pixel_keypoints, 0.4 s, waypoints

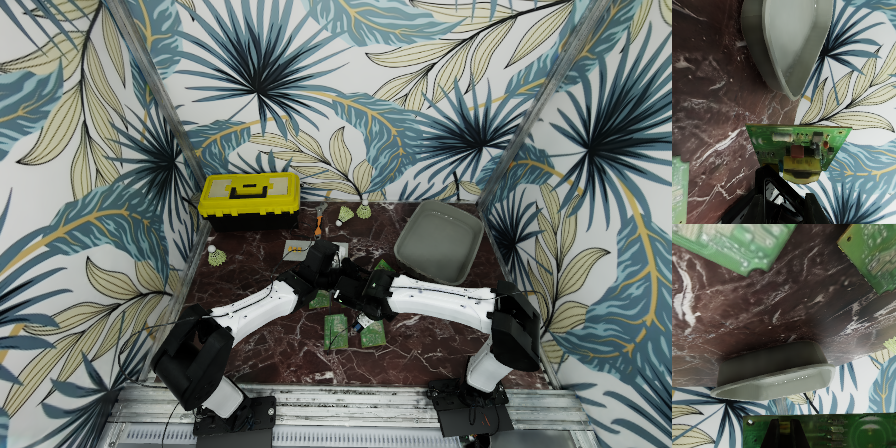R 149 201 802, 32 8 94, -70 -65 30, 7. L 87 151 783, 85 10 52, 42 -72 -55, 23. Camera 887, 1 -63 -78

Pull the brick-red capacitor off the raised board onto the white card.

R548617486557608489552600486 L497576496537569492532579489
